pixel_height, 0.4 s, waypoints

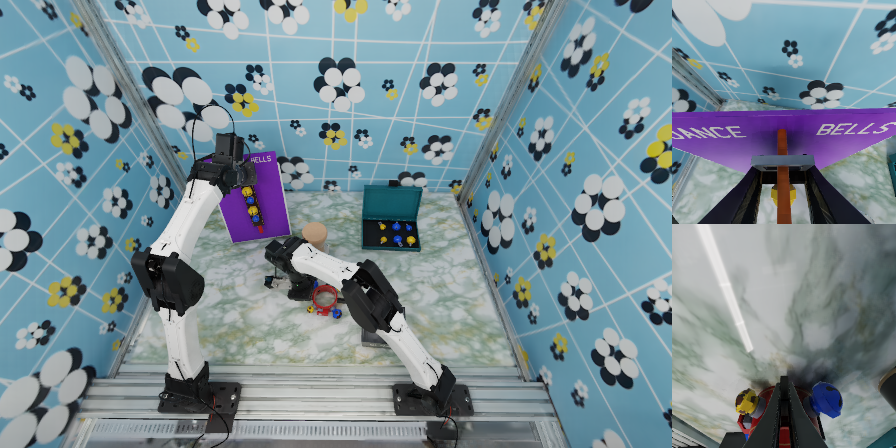R -96 851 392, 8 100 -1, 12 0 99, 8. L -288 589 674, -11 64 76, 99 -2 16, 40. Camera 880, 0 78 63, 100 0 0

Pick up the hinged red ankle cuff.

R307296035498500499492 L244174291500500500460
